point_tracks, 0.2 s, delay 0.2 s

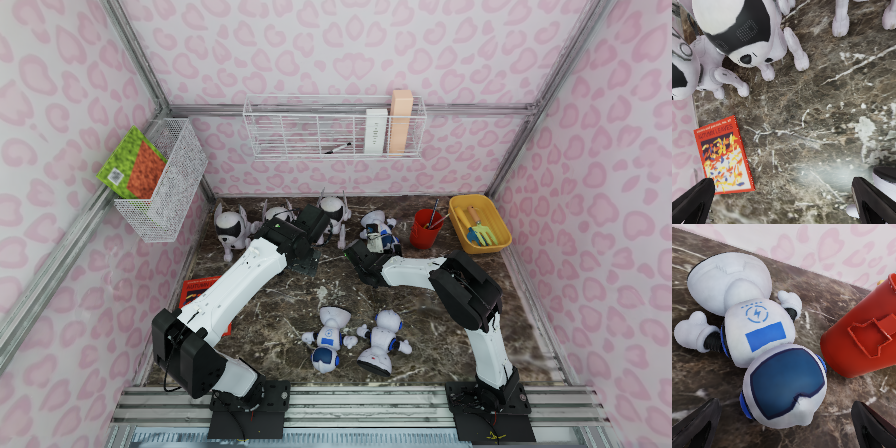R 164 82 976, 39 -34 86, 89 -11 -45, 93. L -130 90 776, -26 19 95, 93 32 18, 97. Camera 884, -1 -62 -79
0: (375.0, 264.7, 0.873)
1: (369.0, 249.5, 1.001)
2: (401.4, 247.1, 0.950)
10: (292.6, 253.4, 0.662)
11: (308.1, 264.2, 0.787)
12: (266.3, 251.0, 0.765)

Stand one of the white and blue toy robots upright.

0: (377.3, 260.1, 0.896)
1: (370.2, 246.5, 1.025)
2: (402.2, 243.4, 0.976)
10: (292.6, 253.4, 0.662)
11: (308.1, 264.4, 0.787)
12: (266.3, 251.0, 0.765)
